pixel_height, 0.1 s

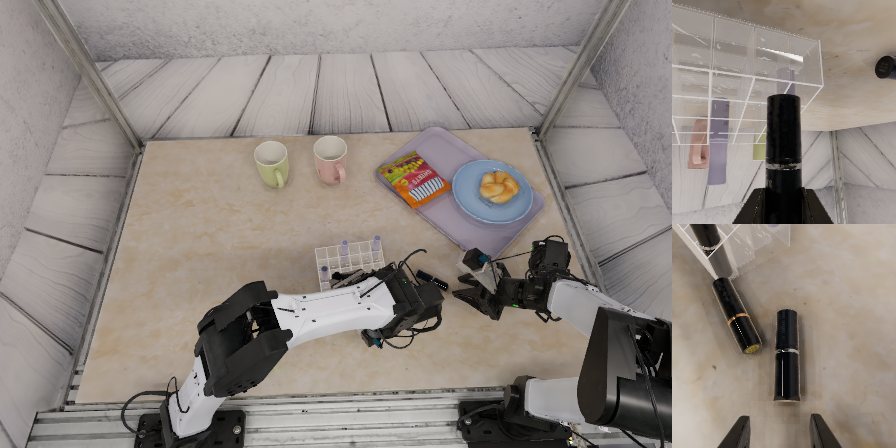R 262 822 349, -67 64 37, 51 2 86, 34. L -1 759 335, -43 63 65, -84 -3 -54, 19. Camera 873, -1 85 53, 100 1 0

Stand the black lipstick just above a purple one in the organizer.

R461286053502500501501 L339275127507502501488
